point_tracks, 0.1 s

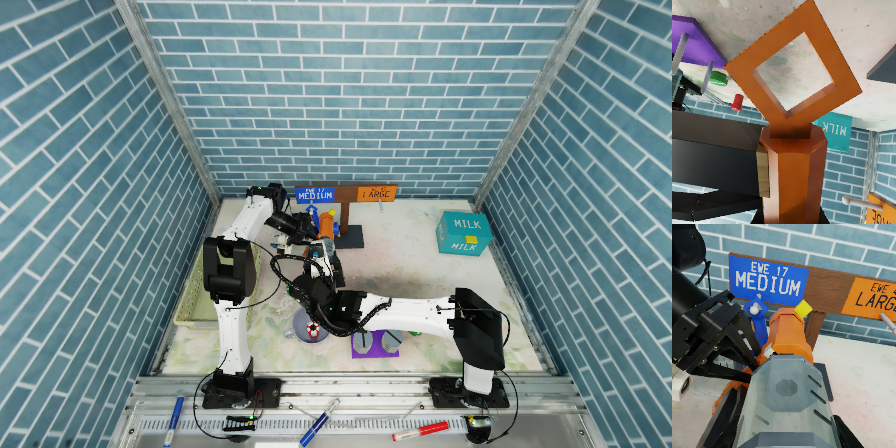R -30 88 764, 0 -63 77, 99 -13 -10, 50. L -59 51 874, 81 46 37, 0 -63 78, 23. Camera 883, 1 -64 -77
0: (323.9, 291.6, 0.671)
1: (312.9, 257.4, 0.768)
2: (337.7, 254.4, 0.760)
10: (284.1, 222.8, 0.829)
11: (317.8, 235.6, 0.890)
12: (317.1, 244.8, 0.857)

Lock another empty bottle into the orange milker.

0: (324.5, 289.3, 0.678)
1: (320.9, 254.7, 0.772)
2: (330.7, 253.5, 0.769)
10: (284.4, 223.3, 0.827)
11: (318.0, 238.9, 0.878)
12: (317.6, 243.1, 0.862)
